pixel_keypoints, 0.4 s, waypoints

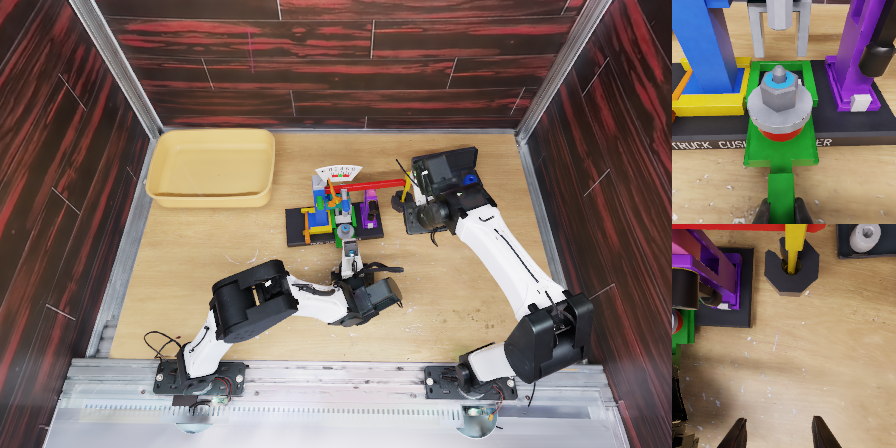R 186 -8 915, -8 10 99, 99 -12 9, 36. L 32 87 1027, -10 -61 79, 99 -10 4, 14. Camera 981, -1 -49 -87

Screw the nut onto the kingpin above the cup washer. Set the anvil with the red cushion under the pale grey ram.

R598485500570497500592493500 L519600501516548501509549502
